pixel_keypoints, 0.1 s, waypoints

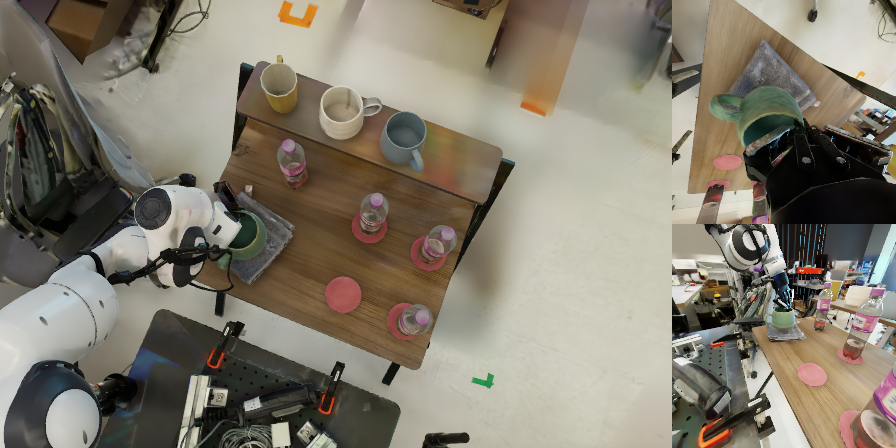R -222 -27 1197, 23 0 97, -10 -99 3, 8. Camera 1264, 0 -24 -97

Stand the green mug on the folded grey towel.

R381476505406484504405471504
